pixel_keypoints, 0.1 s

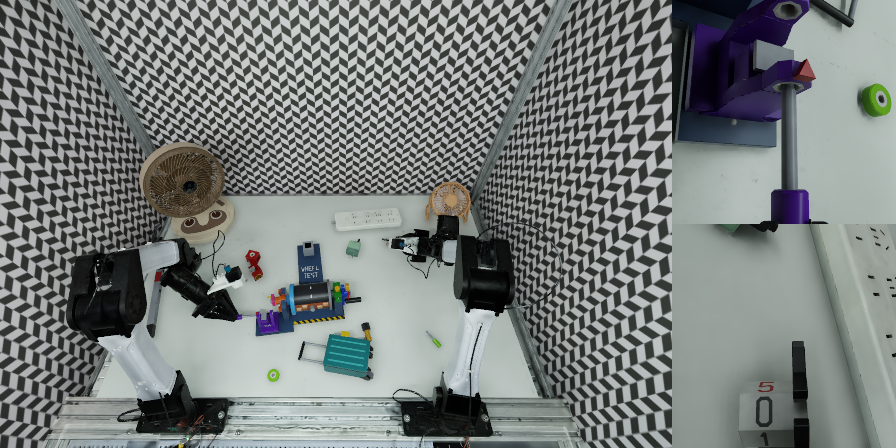R 210 62 1030, -62 -7 78, 12 -99 0, 23. L -276 243 829, 71 64 29, 10 32 -94, 12. Camera 871, -1 -64 -77

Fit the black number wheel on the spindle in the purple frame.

R593533501561537501563514500 L360597500397639507399633493
